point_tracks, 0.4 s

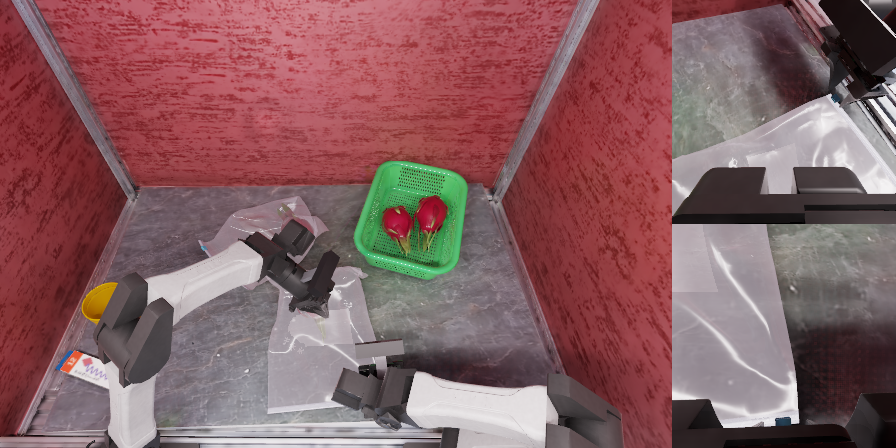R 105 380 814, 7 15 99, 99 -12 -5, 40. L -27 203 863, 70 62 34, -34 71 -61, 0. Camera 886, 1 -64 -77
0: (388.8, 422.9, 0.696)
1: (371.2, 404.1, 0.816)
2: (399.3, 401.3, 0.812)
10: (283.9, 283.9, 0.822)
11: (322.2, 318.1, 0.857)
12: (325.4, 310.5, 0.869)

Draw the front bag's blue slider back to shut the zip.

0: (387.7, 421.5, 0.699)
1: (370.0, 404.0, 0.818)
2: (398.2, 400.9, 0.815)
10: (283.9, 283.9, 0.822)
11: (322.2, 318.1, 0.857)
12: (325.4, 310.4, 0.869)
